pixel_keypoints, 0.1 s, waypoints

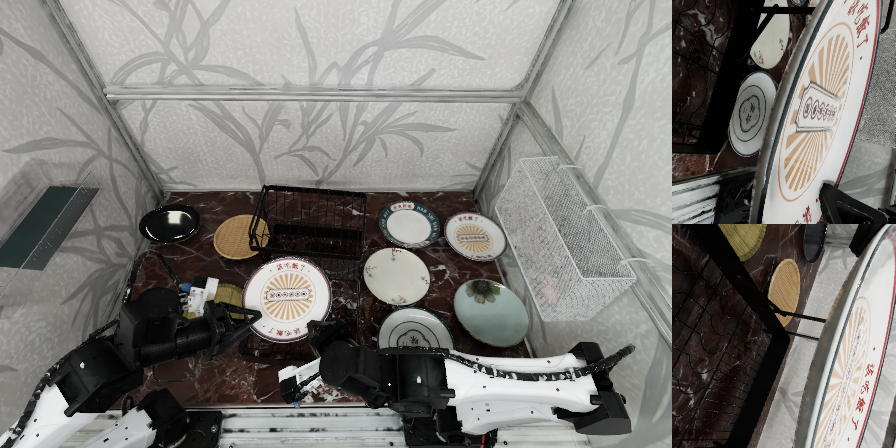R -43 199 641, -58 -26 77, -33 -79 -51, 5. L -160 183 636, 76 -6 64, 41 -73 -55, 28. Camera 887, 1 -63 -78

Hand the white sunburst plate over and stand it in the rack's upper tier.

R517707498480657496477648501 L350670499419633501411658504
